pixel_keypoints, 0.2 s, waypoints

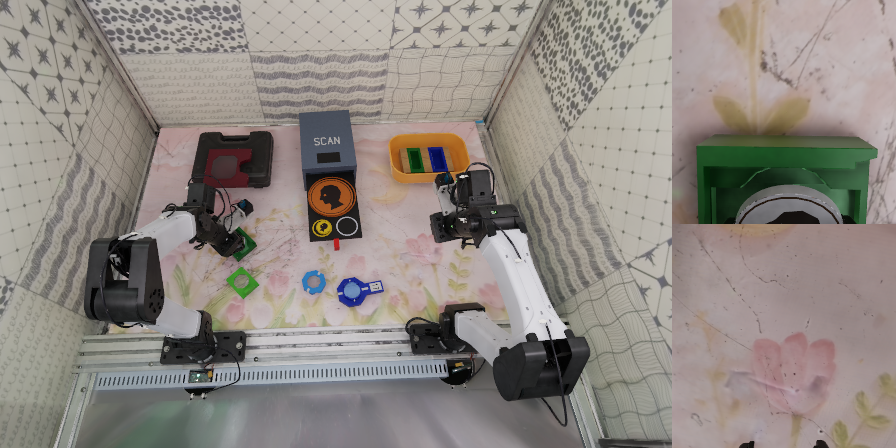R 253 4 876, -12 4 99, 97 -20 12, 24. L -282 51 1011, 24 25 94, 73 59 -34, 46. Camera 941, 0 -49 -87

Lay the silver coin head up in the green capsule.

R627500500596505501611501500 L375510492407532495395513492
